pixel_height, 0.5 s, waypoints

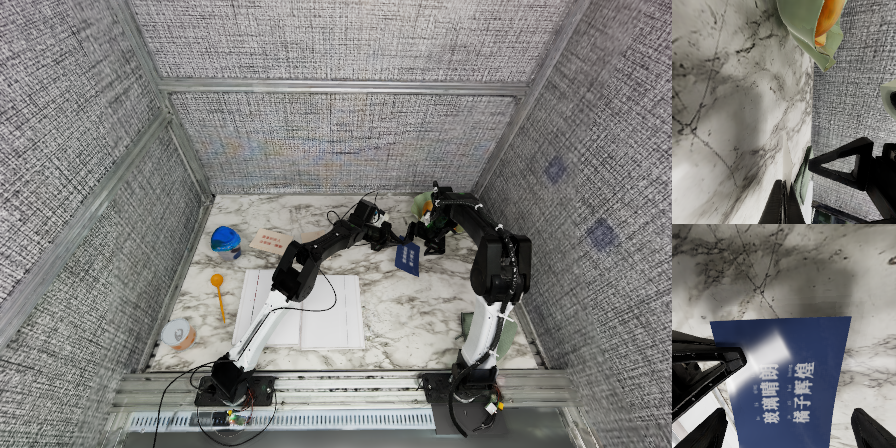R 286 778 551, -34 94 6, 90 34 -26, 82. L 238 800 590, 91 40 -1, 40 -91 -5, 1. Camera 868, 1 77 64, 100 -2 0

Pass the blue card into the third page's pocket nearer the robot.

R427241170512512526491 L388238118497471490499
